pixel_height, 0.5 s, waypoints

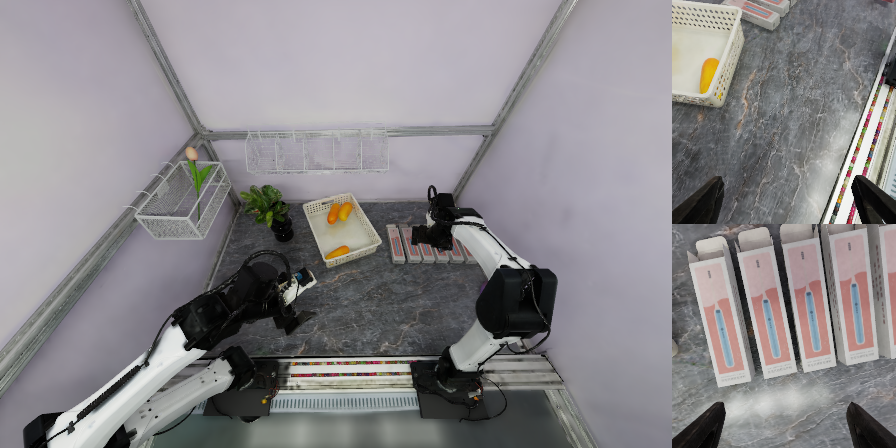R 338 653 446, 6 95 32, 98 1 -19, 89. L -91 572 202, 61 71 34, 49 0 -87, 88. Camera 791, 0 77 64, 100 0 0

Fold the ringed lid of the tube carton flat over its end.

done
